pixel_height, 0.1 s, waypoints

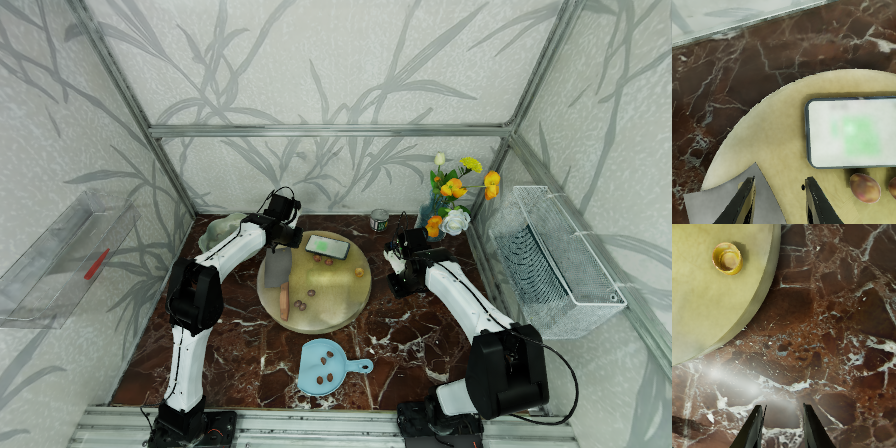R 165 754 423, -13 95 29, 93 1 38, 31. L -159 771 626, 18 84 52, 95 0 -32, 36. Camera 888, -2 75 67, 100 2 0

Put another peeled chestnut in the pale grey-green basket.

R399287135501500500499 L309243132503500500499
